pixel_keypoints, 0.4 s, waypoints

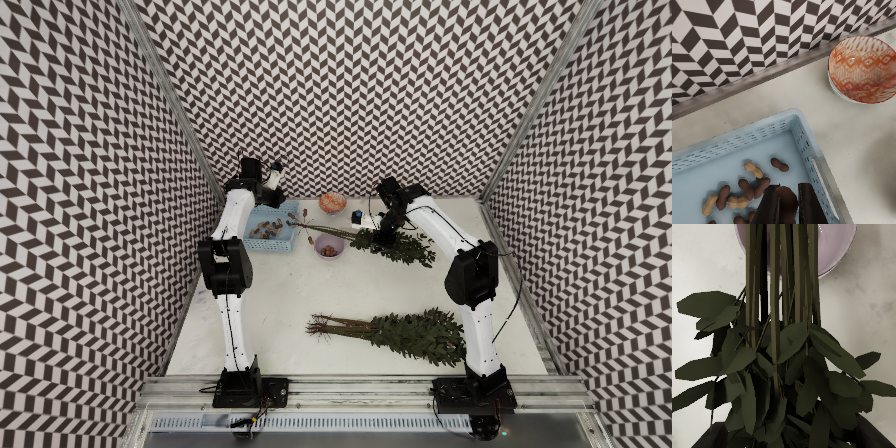R 128 58 908, -33 55 77, 20 -75 63, 72. L -202 -93 999, 32 2 95, 90 30 -31, 12. Camera 888, -2 -63 -78

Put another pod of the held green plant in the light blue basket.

R556495499537540503540511496 L423473557444478550440476547
